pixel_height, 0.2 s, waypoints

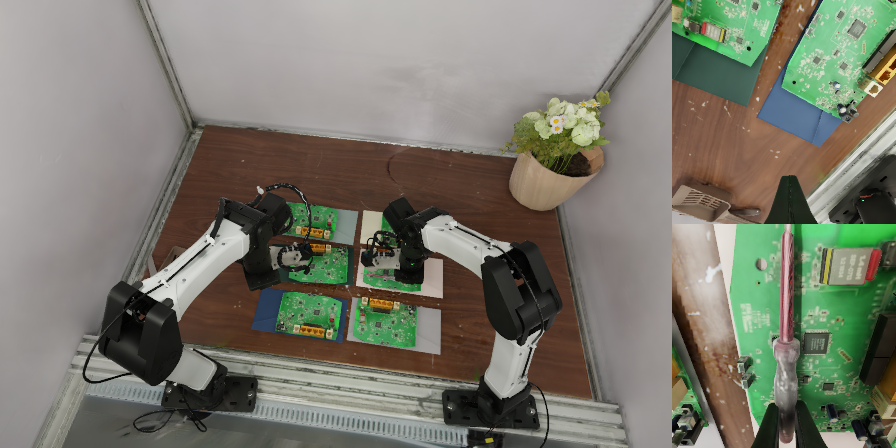R 190 932 433, 2 100 -1, 15 1 99, 12. L -149 838 378, -1 100 -1, 36 0 -93, 2. Camera 959, 1 84 54, 100 -2 0

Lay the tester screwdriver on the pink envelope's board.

R405278026500500500516 L264281121500500500501
